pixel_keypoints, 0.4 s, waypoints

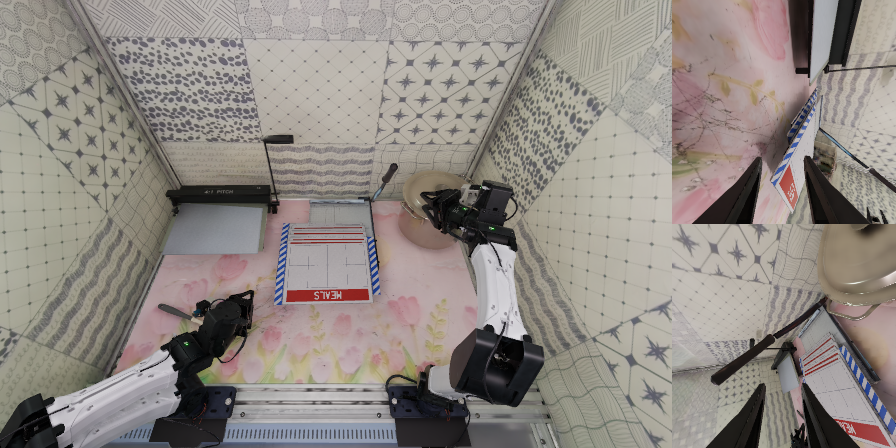R 244 -61 770, -49 -39 78, 29 77 56, 39. L -253 224 833, 15 -32 94, 15 -93 -34, 45. Camera 888, 1 -64 -77

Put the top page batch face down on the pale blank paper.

R635454466591425464588454443 L450691504457617456454638490
